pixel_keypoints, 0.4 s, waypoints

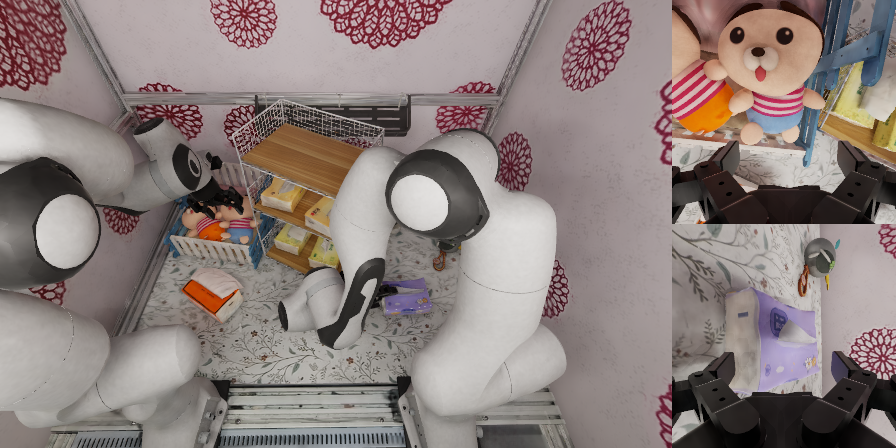R 146 216 880, 82 1 57, 47 -58 -66, 85. L -328 -30 902, 21 55 81, 98 -15 -15, 85. Camera 878, 1 -65 -76

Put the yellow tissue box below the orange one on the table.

R514615494537620494559596486 L369446501407481501377489500
